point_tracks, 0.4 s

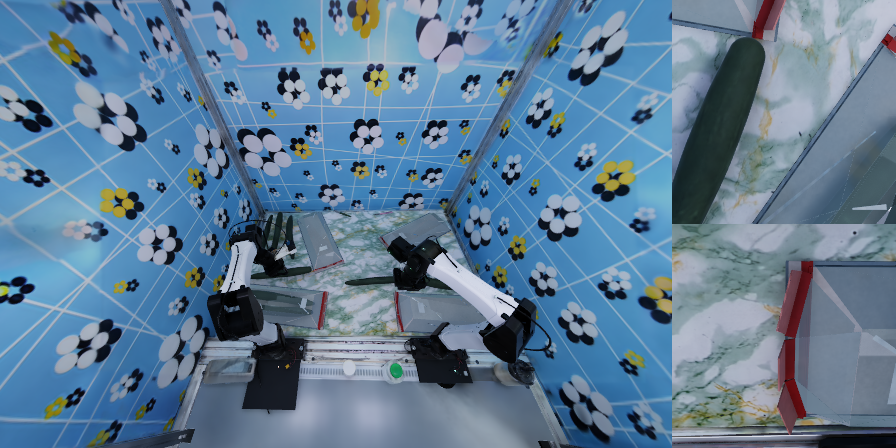R 253 238 752, 2 63 77, 100 3 -6, 29. L -221 184 838, 42 50 76, 49 58 -65, 55. Camera 915, -4 -65 -76
0: (412.0, 273.1, 0.659)
1: (396.8, 286.9, 0.753)
2: (410.0, 287.6, 0.750)
10: (263.2, 257.1, 0.747)
11: (286.1, 274.5, 0.813)
12: (280.5, 261.5, 0.862)

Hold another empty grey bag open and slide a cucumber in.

0: (412.1, 273.0, 0.659)
1: (396.9, 286.9, 0.753)
2: (409.9, 287.6, 0.750)
10: (248.7, 249.0, 0.791)
11: (271.6, 267.5, 0.848)
12: (273.0, 252.3, 0.896)
